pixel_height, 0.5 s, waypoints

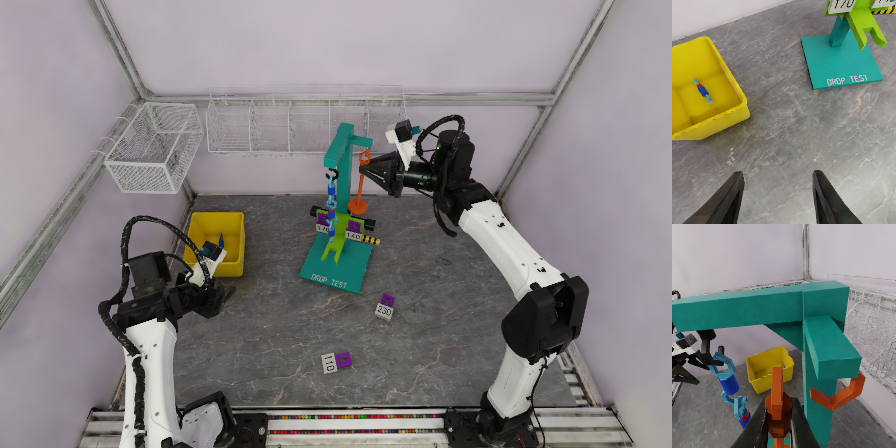R 70 476 552, -95 7 30, 31 11 94, 16. L -263 673 365, 30 70 64, 90 2 -44, 53. Camera 877, 1 77 63, 100 -1 0

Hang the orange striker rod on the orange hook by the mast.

R366168396499499499484 L221286204500500500499
